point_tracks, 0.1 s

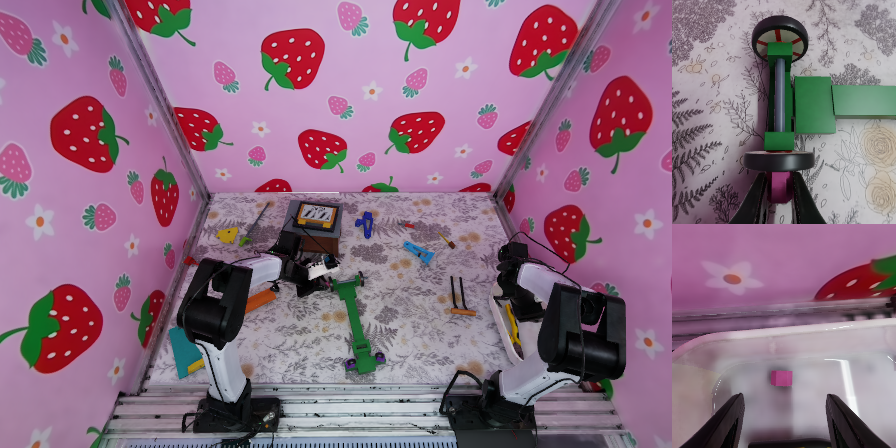R 552 236 867, 66 52 55, -7 76 -64, 62. L -38 187 953, 64 39 66, 19 75 -63, 17. Camera 885, -1 -64 -77
0: (518.7, 291.4, 0.801)
1: (528.2, 295.1, 0.893)
2: (538.2, 322.6, 0.841)
10: (295.3, 273.7, 0.873)
11: (324.7, 290.2, 0.941)
12: (322.7, 279.6, 0.964)

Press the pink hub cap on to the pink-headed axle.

0: (518.4, 292.0, 0.808)
1: (528.3, 296.6, 0.898)
2: (537.2, 322.1, 0.849)
10: (295.3, 273.7, 0.873)
11: (324.3, 288.3, 0.945)
12: (323.0, 281.5, 0.960)
